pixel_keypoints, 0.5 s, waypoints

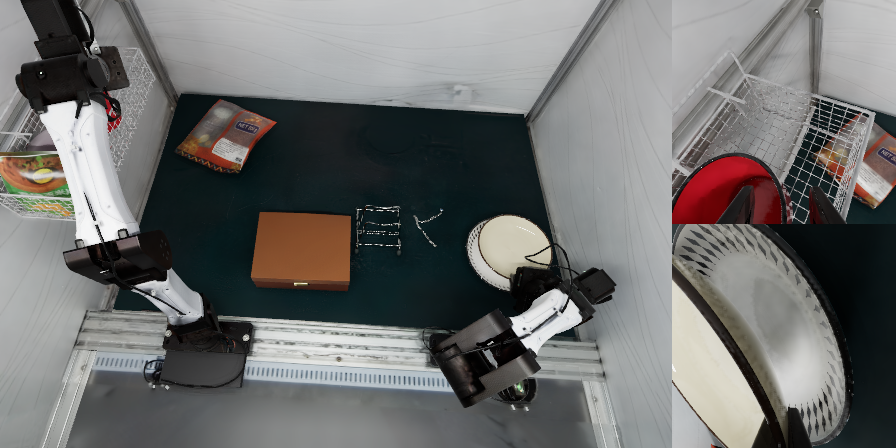R 427 131 898, -1 -17 99, -11 98 17, 6. L -440 -284 690, -42 -39 82, 90 -29 32, 36. Camera 927, 1 -46 -89

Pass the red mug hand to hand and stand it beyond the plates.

R703610517678579516677591514 L251282521279279524242287522
